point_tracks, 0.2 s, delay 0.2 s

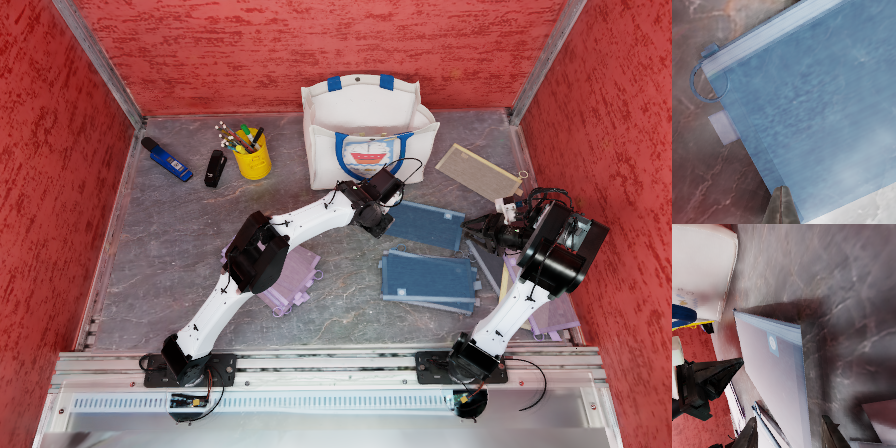R 339 16 1054, -74 -14 65, 45 61 65, 37. L 109 -3 1091, 28 19 94, 71 62 -34, 0. Camera 982, -1 -47 -88
0: (516.0, 237.7, 0.975)
1: (465.0, 223.4, 1.036)
2: (470.5, 236.8, 1.072)
10: (367.3, 213.2, 0.978)
11: (379.7, 225.2, 1.087)
12: (374.1, 220.5, 1.094)

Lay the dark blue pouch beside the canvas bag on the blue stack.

0: (512.8, 241.3, 0.987)
1: (463.2, 225.7, 1.049)
2: (468.7, 239.6, 1.086)
10: (366.0, 215.0, 0.984)
11: (377.4, 228.0, 1.093)
12: (371.8, 223.4, 1.100)
